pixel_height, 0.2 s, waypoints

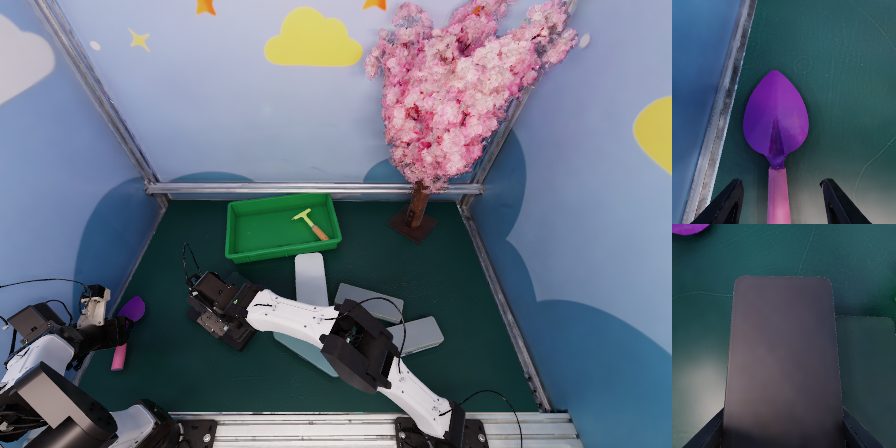R -295 735 324, -50 80 34, 54 -2 84, 68. L -551 740 280, -12 81 57, 98 1 19, 59. Camera 808, 1 76 65, 100 -1 0

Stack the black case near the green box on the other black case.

R216313067500494504481 L117327068500500500499
